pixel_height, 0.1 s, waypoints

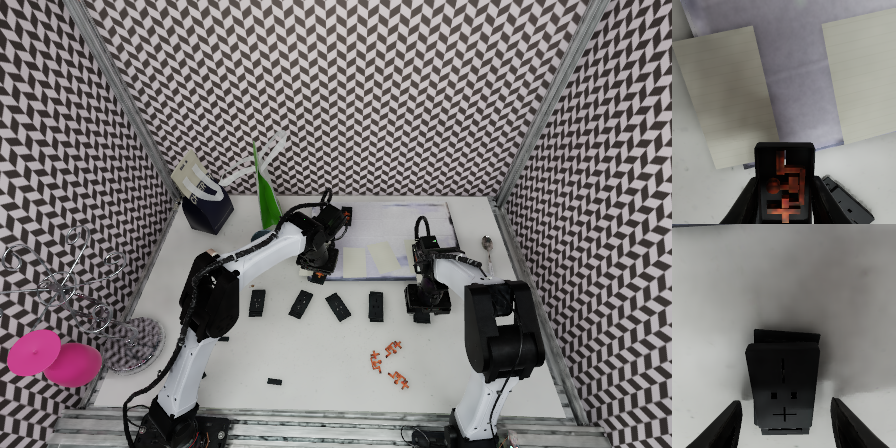R 220 860 404, 0 100 -1, 100 -1 -3, 61. L -55 814 517, 7 97 23, 96 -1 -26, 38. Camera 881, -1 77 64, 100 2 0

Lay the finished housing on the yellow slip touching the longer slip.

R423311021501500501501 L317253069500479502496
